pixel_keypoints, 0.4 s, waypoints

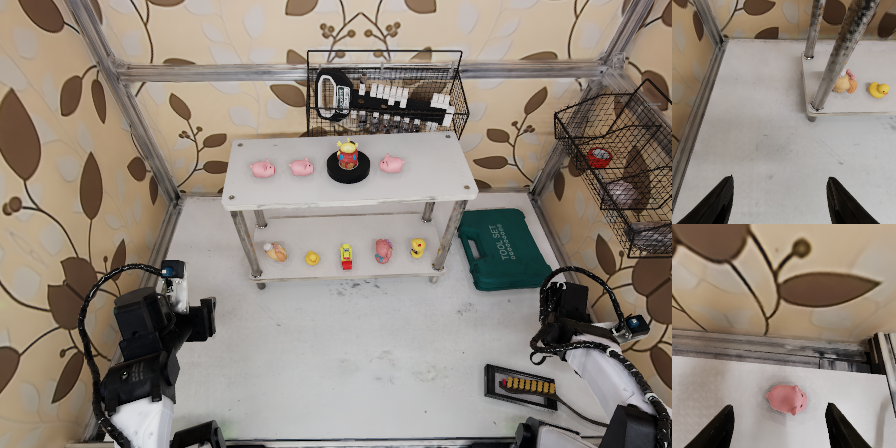R 546 264 794, 78 33 53, 9 78 -62, 64. L -276 154 746, 0 -24 97, 100 -2 -1, 65. Camera 882, -2 -64 -77

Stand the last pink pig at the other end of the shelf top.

R733682511748667514771730507 L333666500381617500338618500
